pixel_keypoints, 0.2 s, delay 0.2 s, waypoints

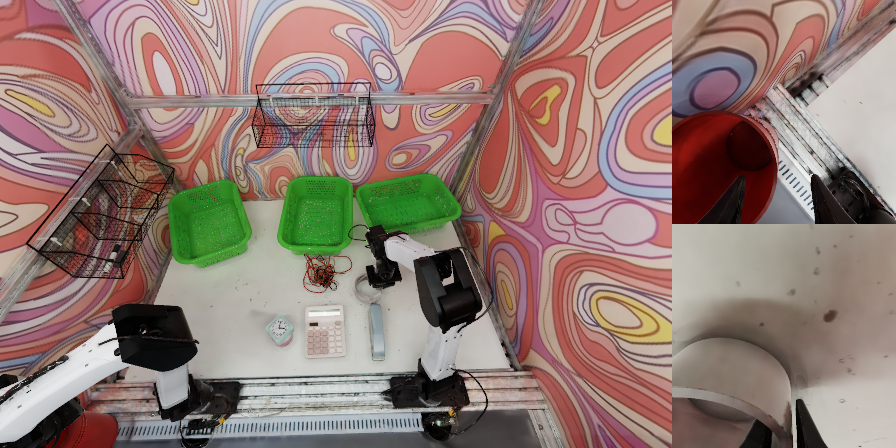R 150 208 932, 2 64 77, 99 -11 7, 17. L -575 394 581, -38 29 88, 63 -61 48, 46. Camera 881, -1 -64 -77

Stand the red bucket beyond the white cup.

R551554459538585462556582464 L193811499245757502207805498
